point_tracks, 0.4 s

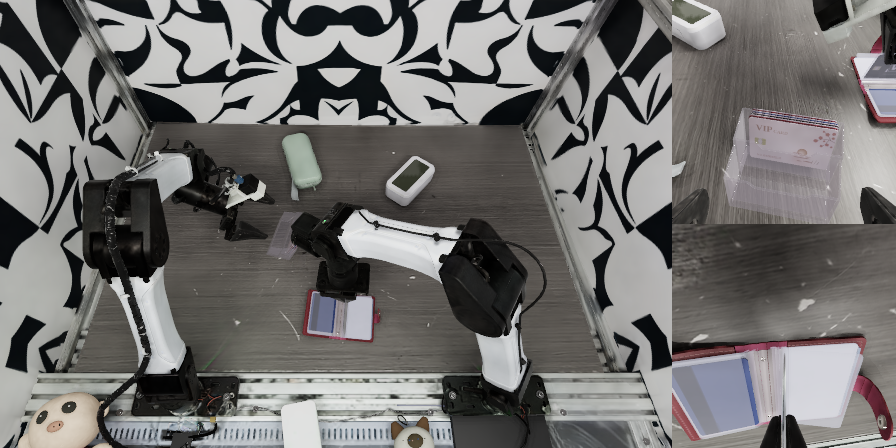R 21 157 816, 7 62 78, 99 4 -12, 2. L -162 -14 868, 86 33 40, -8 84 -53, 90. Camera 839, 1 -51 -86
0: (342.2, 267.1, 0.723)
1: (340.4, 296.6, 0.817)
2: (350.7, 297.2, 0.815)
10: (213.5, 199.1, 0.820)
11: (260.8, 238.5, 0.839)
12: (269.3, 198.3, 0.897)

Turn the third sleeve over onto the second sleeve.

0: (332.7, 266.6, 0.724)
1: (331.3, 295.9, 0.819)
2: (340.6, 296.5, 0.817)
10: (213.5, 199.0, 0.820)
11: (260.7, 238.7, 0.838)
12: (269.3, 198.0, 0.898)
